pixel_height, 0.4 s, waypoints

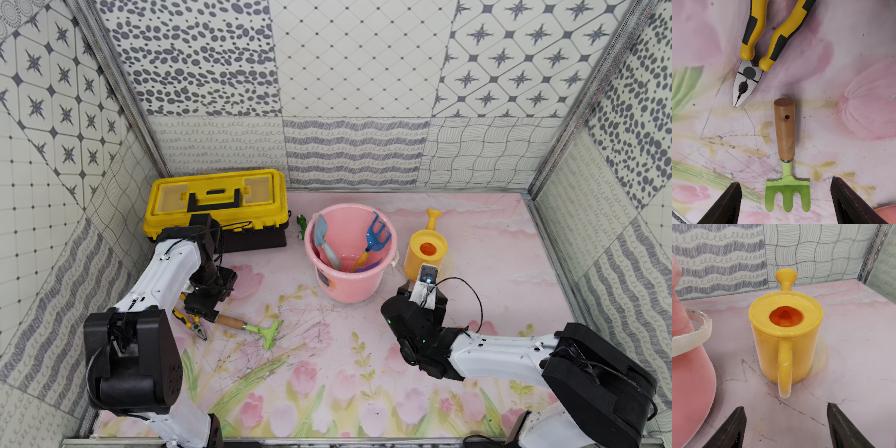R 198 775 436, 25 35 90, 97 -2 -26, 61. L -264 789 399, 0 100 -1, 28 1 96, 67. Camera 889, 0 78 63, 100 0 0

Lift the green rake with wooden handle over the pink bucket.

R421288115500500500501 L224307065509496500501
